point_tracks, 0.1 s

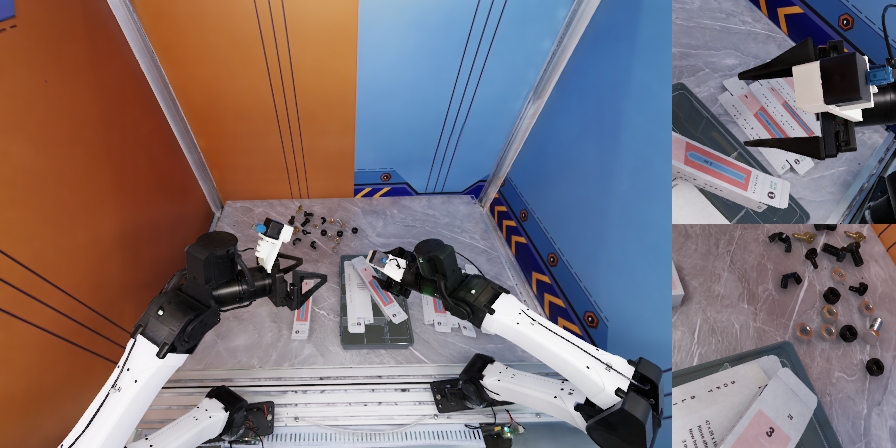R 119 110 716, -58 -12 81, 42 -89 17, 65. L -55 93 554, 83 -11 55, 56 22 -80, 95. Camera 847, -3 -67 -74
0: (419.7, 279.1, 0.619)
1: (375.3, 281.3, 0.709)
2: (388.0, 251.4, 0.723)
10: (248.9, 284.2, 0.488)
11: (323.6, 281.2, 0.508)
12: (295.8, 260.9, 0.600)

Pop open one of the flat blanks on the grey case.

0: (419.2, 280.8, 0.614)
1: (376.9, 283.3, 0.710)
2: (394.6, 256.5, 0.732)
10: (249.0, 284.2, 0.488)
11: (323.7, 281.2, 0.508)
12: (295.8, 260.9, 0.600)
